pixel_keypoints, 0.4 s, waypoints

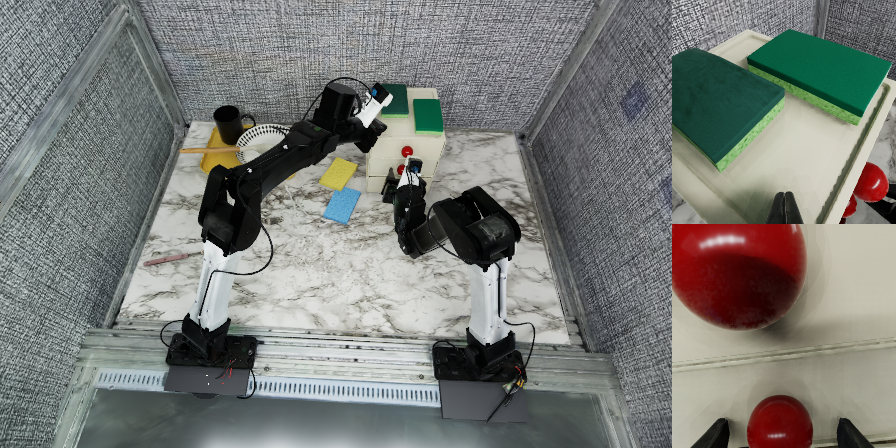R 182 -139 1031, 5 -77 64, 99 13 7, 60. L 116 -242 938, 75 -21 63, 56 72 -42, 0. Camera 900, 0 -54 -84

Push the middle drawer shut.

R570493466553447484579450478 L511366508548369509543362509
